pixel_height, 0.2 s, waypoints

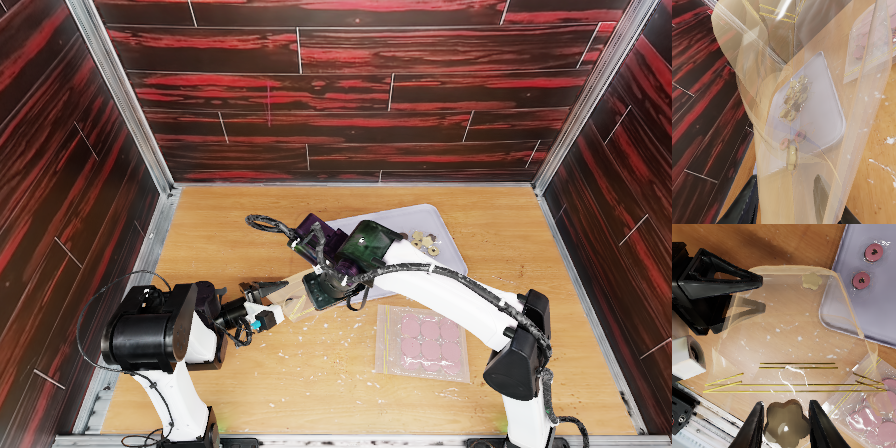R -22 689 377, -24 94 24, 87 9 49, 29. L -114 792 436, 87 10 48, 25 76 -60, 37. Camera 899, 0 78 63, 100 0 0

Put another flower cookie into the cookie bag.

R322294182499500498499 L285293107500500500496
